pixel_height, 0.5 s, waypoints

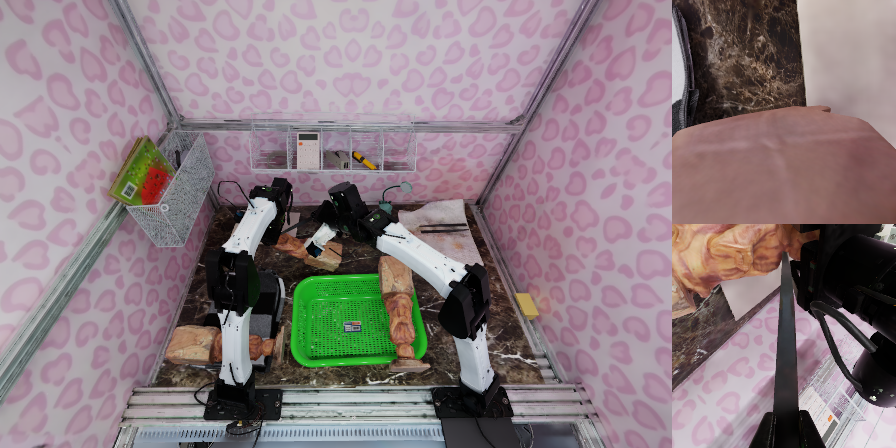R -63 622 556, -61 53 59, -64 -77 3, 15. L -231 746 581, -30 93 22, 16 -17 97, 53. Camera 889, -1 76 65, 100 1 0

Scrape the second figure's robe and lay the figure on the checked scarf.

R334224241492507493485 L269236143500500500460
